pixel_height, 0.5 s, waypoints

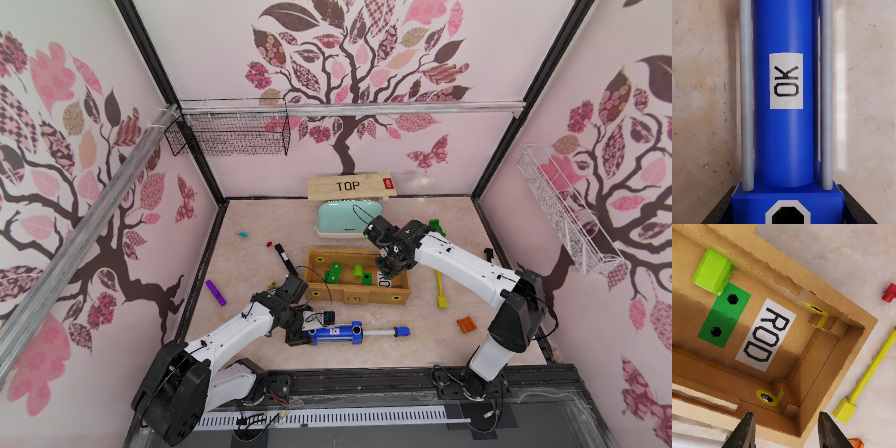R 167 723 422, 9 95 30, 87 -22 44, 39. L -83 844 270, 42 91 1, 2 0 -100, 54. Camera 888, -1 77 64, 100 1 0

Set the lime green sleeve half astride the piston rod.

R365261135520542524501 L311332045500500500488
